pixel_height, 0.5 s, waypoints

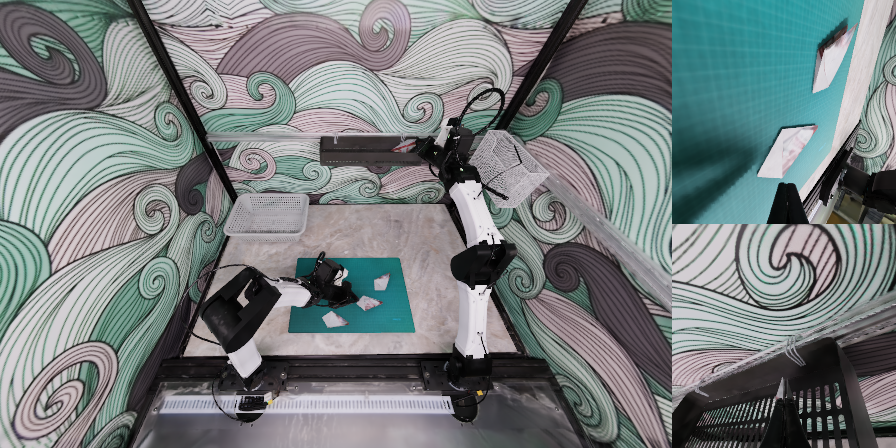R 300 385 717, -26 10 96, 80 59 15, 0. L 73 761 282, 78 63 1, 63 -78 3, 0. Camera 800, 0 76 65, 100 0 0

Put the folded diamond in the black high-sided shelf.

R418143411499500500516 L356300039500500500500
